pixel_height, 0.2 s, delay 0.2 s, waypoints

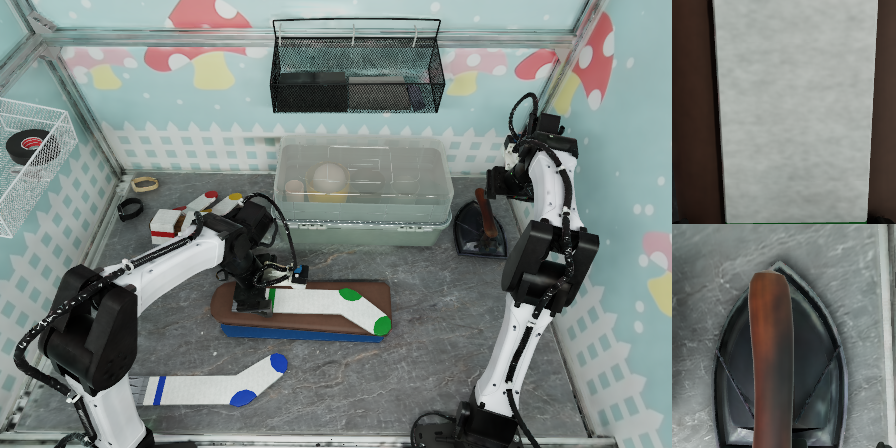R 407 708 635, 3 92 38, 100 0 -8, 66. L -131 787 404, 28 96 -1, -3 0 -100, 77. Camera 871, 1 79 61, 100 -2 0

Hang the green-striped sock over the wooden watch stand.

R502195163500500500500 L270299076499499500499
